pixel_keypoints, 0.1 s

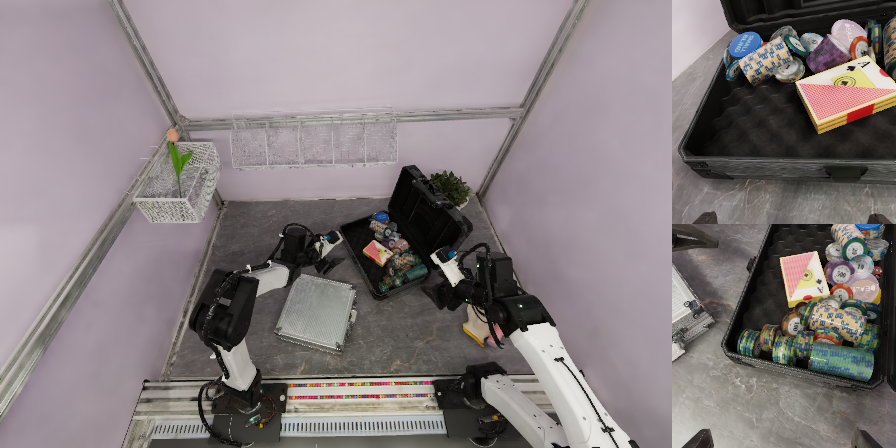R 267 159 752, -47 -3 88, 79 -45 41, 71. L 1 91 938, 75 -12 65, 48 78 -41, 74. Camera 890, -3 -63 -78

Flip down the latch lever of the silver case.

R626603495579605504598579496 L472549498508558494494520499
